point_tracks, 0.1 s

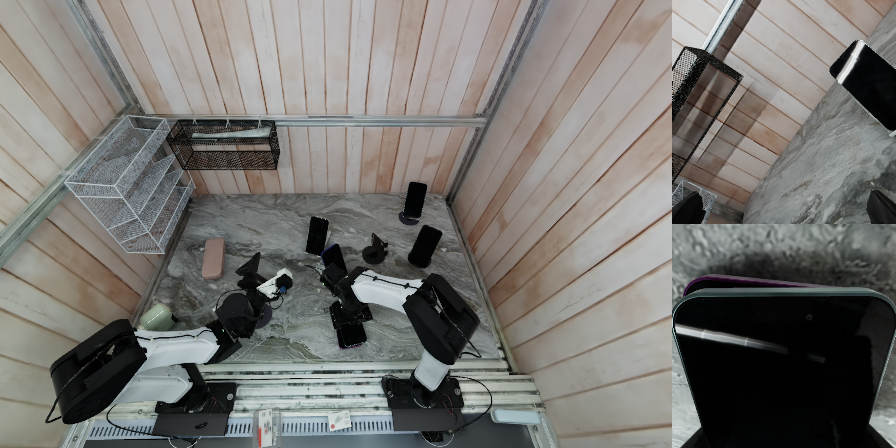R 43 304 875, -1 65 76, 96 -20 17, 71. L -193 119 808, 20 -75 64, 58 61 54, 93. Camera 888, 0 -64 -77
0: (351.6, 304.9, 0.784)
1: (335.7, 325.2, 0.867)
2: (363.6, 317.7, 0.883)
10: (253.1, 303.7, 0.732)
11: (282.5, 275.3, 0.839)
12: (254.7, 254.3, 0.778)

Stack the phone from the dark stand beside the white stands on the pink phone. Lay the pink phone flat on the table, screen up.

0: (352.4, 306.0, 0.785)
1: (342.9, 324.8, 0.871)
2: (358.3, 320.6, 0.880)
10: (253.1, 303.1, 0.730)
11: (283.2, 273.9, 0.834)
12: (254.4, 253.3, 0.774)
